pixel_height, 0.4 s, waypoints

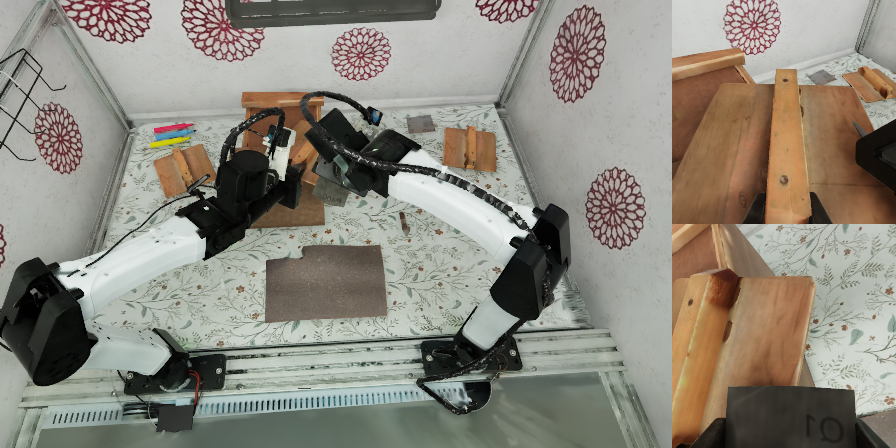R -1 610 514, -14 74 66, 88 40 -25, 64. L -91 611 518, 43 35 83, 89 0 -46, 19. Camera 861, -2 85 53, 100 2 0

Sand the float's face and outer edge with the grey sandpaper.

R342162256515510527494 L296175228493501507481
